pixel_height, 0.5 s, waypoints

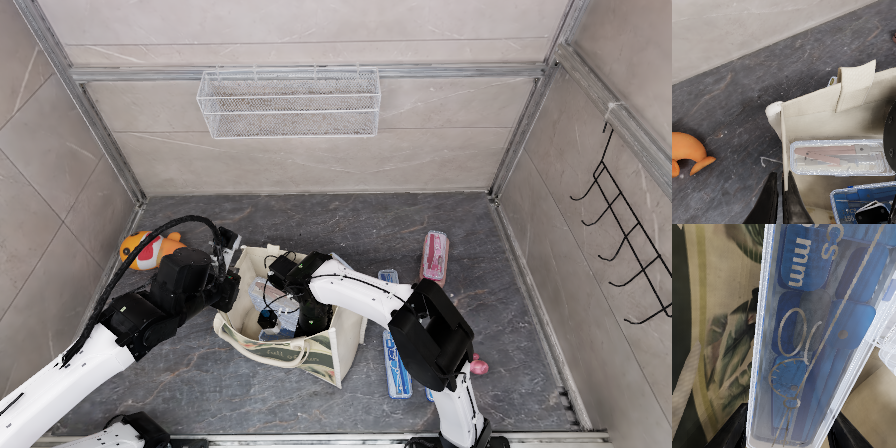R -56 809 334, -6 98 -17, 12 17 98, 55. L -216 650 422, 24 61 76, 91 13 -39, 3. Camera 886, -1 76 65, 100 1 0

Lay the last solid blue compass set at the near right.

R310318202508505517493 L232273235500500500497
